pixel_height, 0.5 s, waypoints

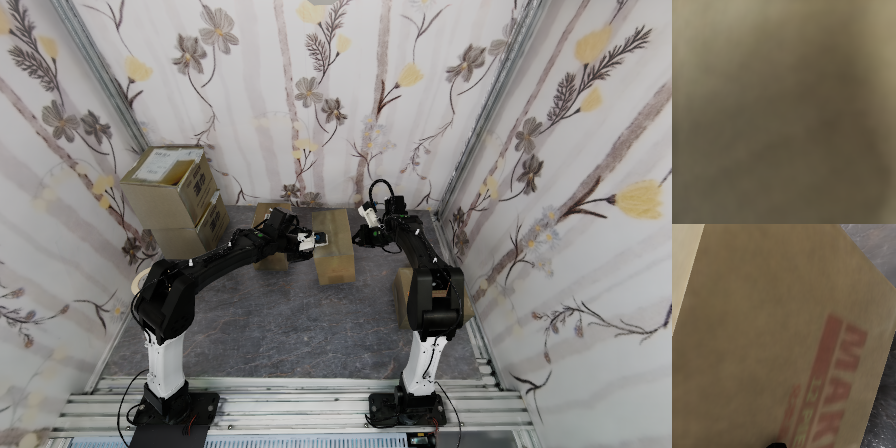R 83 712 564, -68 66 31, 73 59 35, 0. L -58 736 552, 60 68 42, 12 44 -89, 59. Camera 883, 2 75 67, 100 -3 0

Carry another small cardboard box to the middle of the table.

R342249193501485513500 L311252186509494490499
